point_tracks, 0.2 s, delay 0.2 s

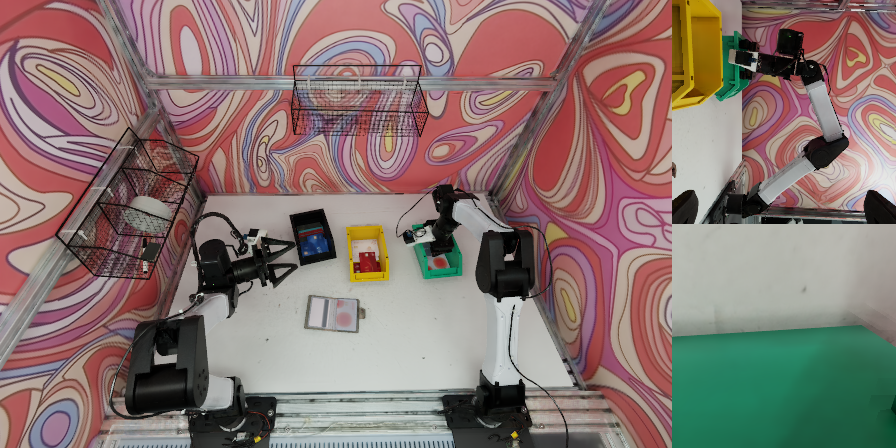R 320 74 1043, -5 52 85, -11 -85 52, 62. L -115 84 796, 93 -24 26, 4 -66 -75, 91. Camera 878, 0 -64 -77
0: (443.9, 227.8, 0.941)
1: (435.0, 257.3, 1.022)
2: (428.5, 235.5, 1.064)
10: (243.5, 270.3, 0.765)
11: (289.4, 243.7, 0.755)
12: (292.6, 269.0, 0.837)

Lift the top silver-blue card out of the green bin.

0: (443.9, 227.6, 0.941)
1: (434.6, 256.1, 1.024)
2: (428.7, 236.5, 1.063)
10: (243.5, 270.3, 0.765)
11: (289.4, 243.7, 0.754)
12: (292.6, 269.1, 0.838)
